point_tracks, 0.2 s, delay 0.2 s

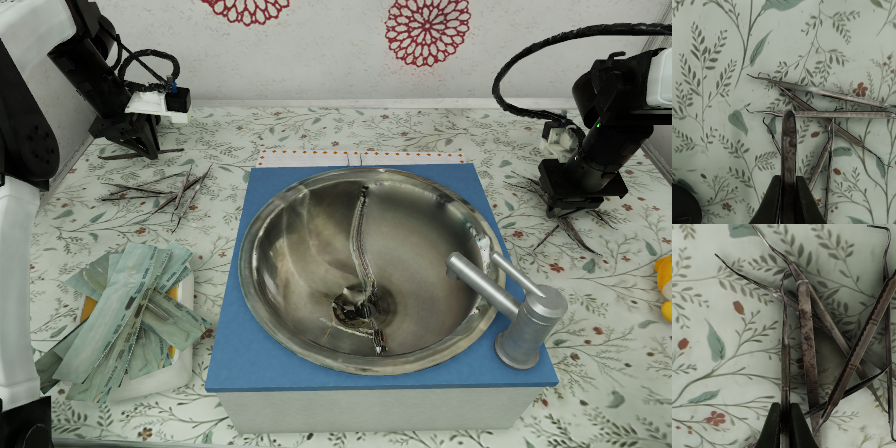R 347 -21 648, 2 52 85, 100 -4 0, 7. L -315 -126 700, 26 61 75, 2 77 -64, 9. Camera 486, -2 -70 -72
0: (595.9, 160.6, 0.546)
1: (547.7, 210.7, 0.648)
2: (564.7, 210.1, 0.648)
10: (102.5, 89.3, 0.611)
11: (148.4, 155.4, 0.691)
12: (153.0, 144.2, 0.709)

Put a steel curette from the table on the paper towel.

0: (608.0, 119.6, 0.512)
1: (556.8, 177.1, 0.616)
2: (570.2, 176.7, 0.616)
10: (136.7, 78.7, 0.603)
11: (186.8, 142.3, 0.684)
12: (185.4, 136.4, 0.698)
